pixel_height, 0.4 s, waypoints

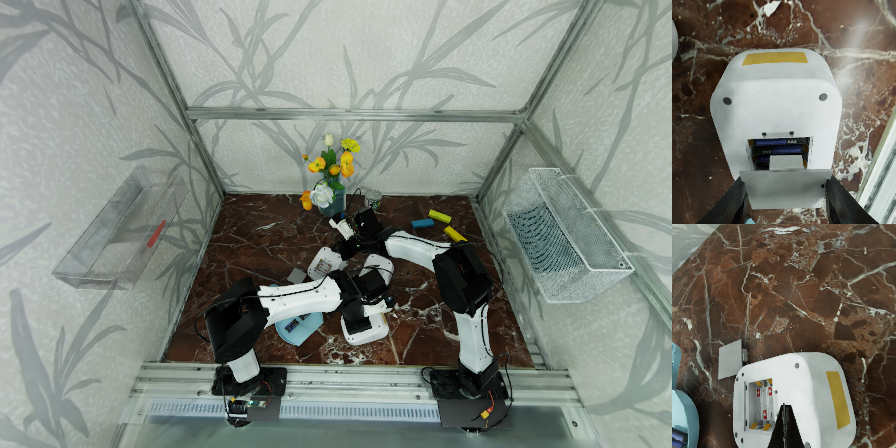R -7 798 527, -71 66 24, 59 37 72, 0. L 66 816 284, 21 98 4, 24 -2 -97, 53. Camera 892, 0 78 62, 100 0 0

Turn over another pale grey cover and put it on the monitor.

R335249092499500500500 L359321074501498500494
